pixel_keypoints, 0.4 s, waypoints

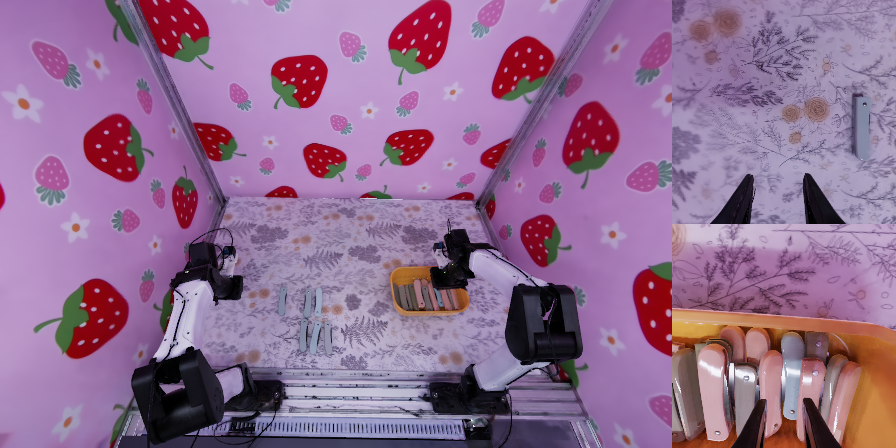R 342 200 905, -3 48 88, 100 -6 7, 25. L -310 200 829, 2 31 95, 100 1 -2, 34. Camera 895, 0 -63 -78

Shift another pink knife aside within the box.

R624585499601603499618601497 L382592500407598500392598500
